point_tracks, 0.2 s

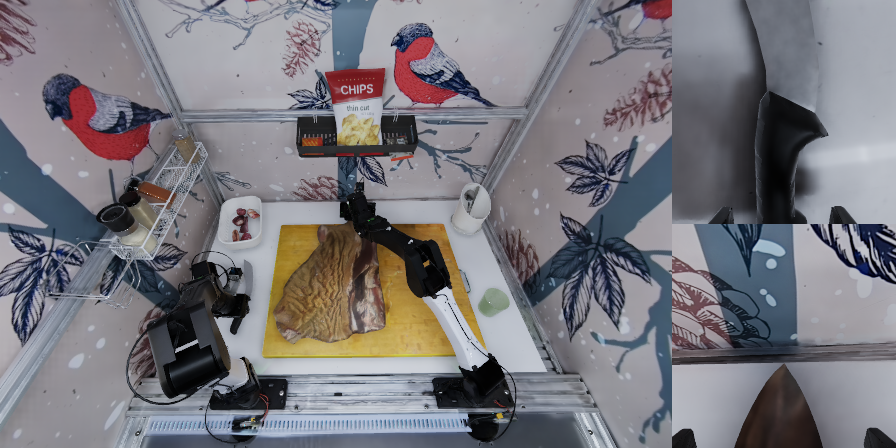R 81 -76 1104, -3 -40 92, 100 2 4, 84. L -313 278 879, 12 47 87, 99 0 -13, 47. Camera 876, -1 -65 -76
0: (359.2, 216.1, 0.994)
1: (343.3, 204.8, 1.102)
2: (368.8, 205.5, 1.106)
10: (221.0, 301.8, 0.774)
11: (248.9, 310.5, 0.875)
12: (229.4, 309.7, 0.884)

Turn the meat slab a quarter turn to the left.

0: (361.5, 216.5, 0.947)
1: (344.8, 207.4, 1.060)
2: (371.7, 206.1, 1.060)
10: (223.7, 301.1, 0.796)
11: (250.2, 308.2, 0.899)
12: (230.8, 307.4, 0.907)
